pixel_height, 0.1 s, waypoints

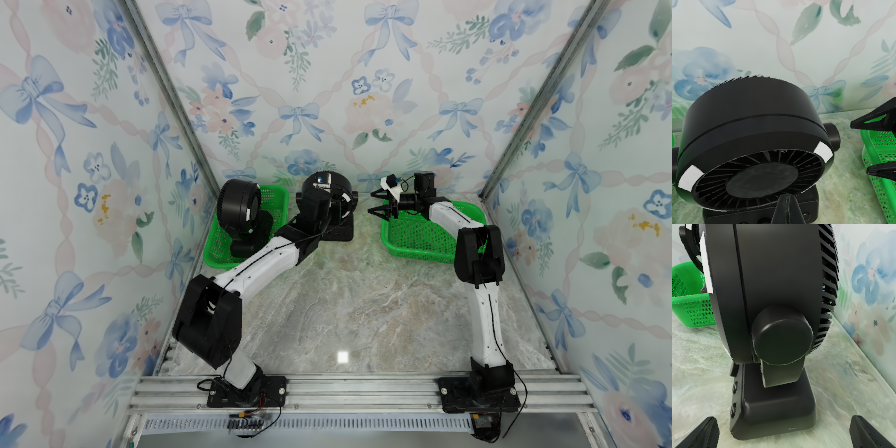R 134 721 675, -95 24 19, 19 -1 98, 76. L -19 606 577, 21 35 91, 98 -6 -20, 0. Camera 882, 0 78 63, 100 0 0

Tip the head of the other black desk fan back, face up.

R374204155497500501499 L327213232482497510500
